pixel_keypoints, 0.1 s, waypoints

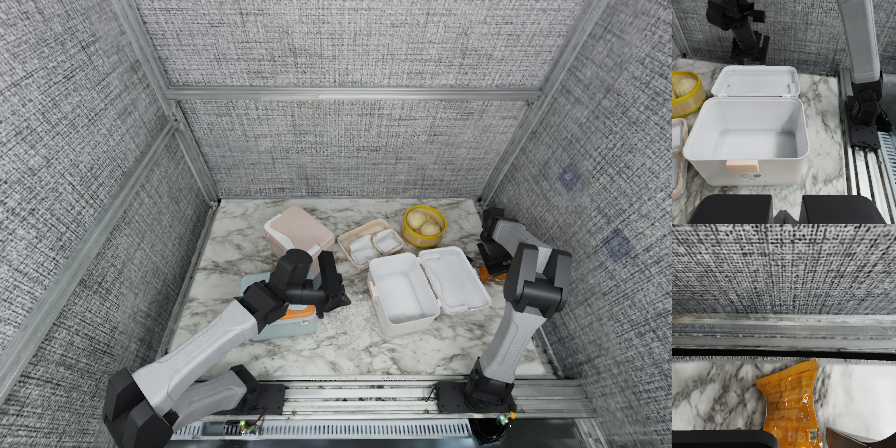R 530 147 986, 57 50 65, 3 78 -63, 73. L 27 199 719, 89 15 43, 18 75 -64, 0. Camera 900, 0 -63 -77

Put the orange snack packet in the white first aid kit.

R646544508647549511659586503 L466615500511623500510612500
